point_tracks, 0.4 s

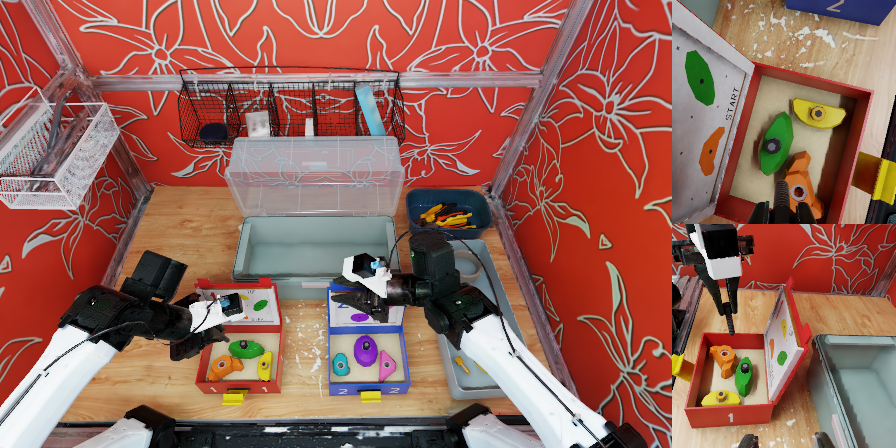R 6 122 684, -94 6 34, 13 -85 51, 25. L -229 213 719, 45 39 80, 27 80 -54, 15. Camera 877, -1 -64 -76
0: (404.1, 289.8, 0.643)
1: (337.7, 301.5, 0.672)
2: (340.7, 278.5, 0.695)
10: (168.6, 322.2, 0.623)
11: (219.5, 342.0, 0.709)
12: (217.7, 324.7, 0.728)

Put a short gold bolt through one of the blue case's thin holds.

0: (437.9, 286.2, 0.625)
1: (370.1, 296.2, 0.669)
2: (375.5, 275.4, 0.697)
10: (174.0, 330.7, 0.663)
11: (215.3, 353.0, 0.749)
12: (214.7, 343.8, 0.762)
